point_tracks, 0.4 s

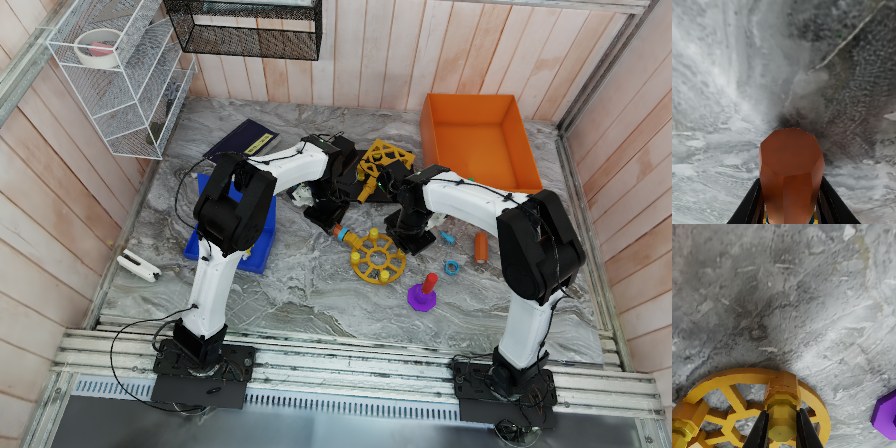R 157 55 965, -2 51 86, 58 71 -41, 18. L -9 5 1014, 13 60 79, 58 -69 43, 30. Camera 894, 1 -52 -85
0: (412.5, 221.0, 0.861)
1: (398.2, 241.6, 0.972)
2: (408.8, 253.6, 0.957)
10: (325.0, 193.6, 0.920)
11: (338.2, 219.0, 1.025)
12: (326.3, 233.1, 1.003)

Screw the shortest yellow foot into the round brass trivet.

0: (411.5, 220.7, 0.864)
1: (398.4, 242.3, 0.974)
2: (407.3, 253.0, 0.960)
10: (325.0, 193.6, 0.920)
11: (334.7, 223.1, 1.019)
12: (330.0, 228.8, 1.010)
